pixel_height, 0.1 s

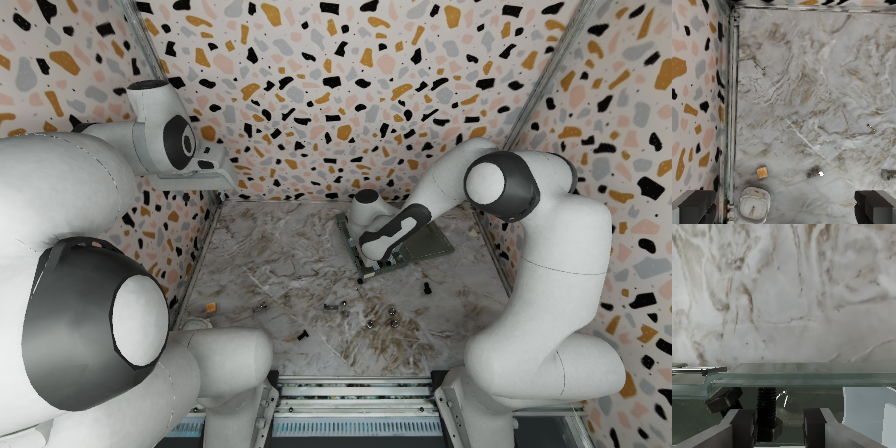R 97 852 592, 0 100 0, -33 -1 94, 26. L -338 511 521, 0 100 -1, 100 0 3, 78. Camera 894, 1 76 65, 100 -1 0

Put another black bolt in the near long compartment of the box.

R359250049500500500501 L203197382500500500500
